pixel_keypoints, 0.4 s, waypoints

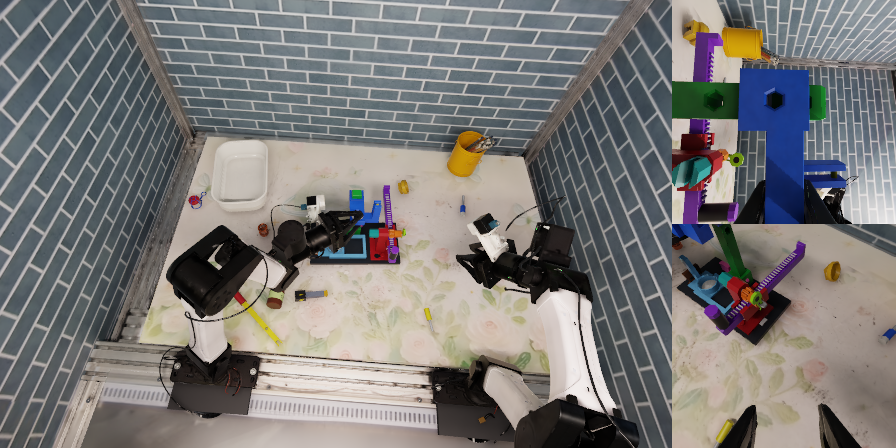R 306 70 811, -47 -17 87, 79 -51 33, 43. L 52 -13 864, 87 -44 22, -5 -53 -84, 24. Camera 911, 2 -51 -86

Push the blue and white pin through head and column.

R678567500623555501639535499 L478526504521487507521499500
